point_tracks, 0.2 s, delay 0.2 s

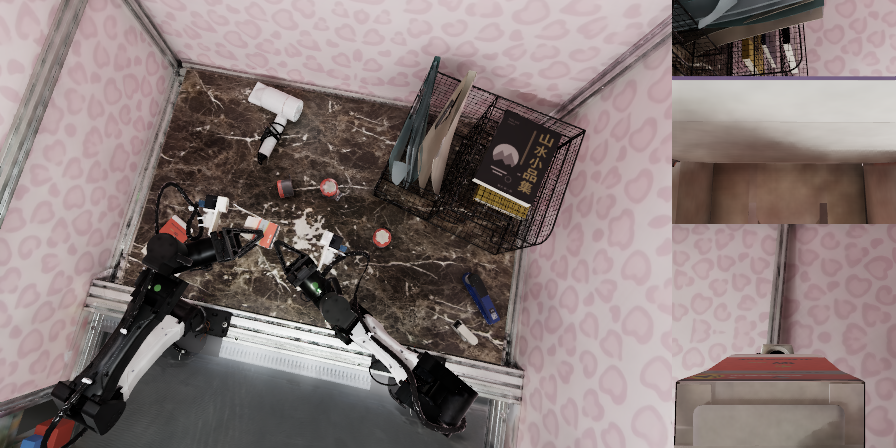R -125 49 810, -66 -75 -2, -11 7 99, 0. L -169 27 799, 95 -27 15, 13 -8 -99, 81. Camera 1068, 0 -18 -98
0: (315.7, 286.5, 0.813)
1: (279.7, 246.2, 0.800)
2: (280.0, 246.2, 0.820)
10: (203.7, 252.1, 0.782)
11: (256.9, 235.3, 0.749)
12: (260.4, 237.3, 0.849)

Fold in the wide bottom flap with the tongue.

0: (321.1, 288.6, 0.809)
1: (285.9, 247.4, 0.795)
2: (286.2, 247.2, 0.815)
10: (203.8, 252.5, 0.782)
11: (257.3, 237.1, 0.755)
12: (260.5, 238.6, 0.844)
